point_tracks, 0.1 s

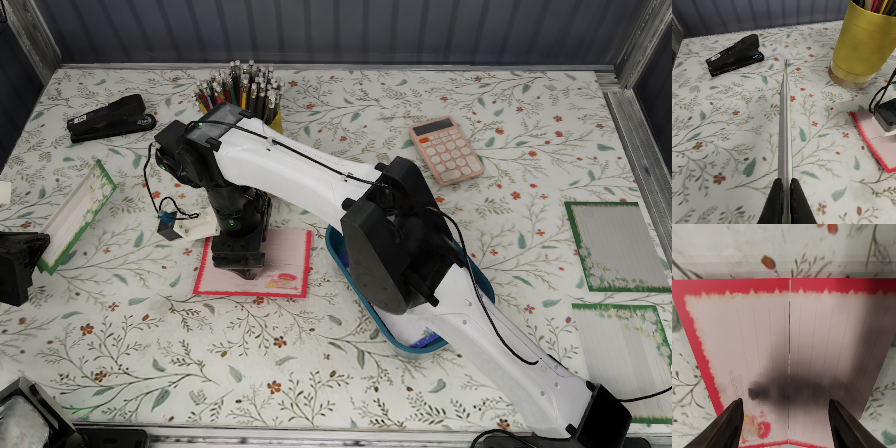R -127 46 793, 4 58 81, 4 -81 58, 61. L -383 22 678, 25 -39 89, 96 21 -18, 4. Camera 704, -2 -58 -82
0: (235.4, 206.0, 0.695)
1: (247.4, 278.3, 0.769)
2: (254.6, 232.8, 0.816)
10: (-46.2, 288.0, 0.571)
11: (45.3, 243.6, 0.676)
12: (29.4, 239.5, 0.680)

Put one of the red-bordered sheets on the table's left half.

0: (234.4, 204.8, 0.688)
1: (245.9, 279.5, 0.761)
2: (253.3, 230.5, 0.811)
10: (-46.1, 288.1, 0.571)
11: (44.2, 243.5, 0.676)
12: (30.8, 240.0, 0.680)
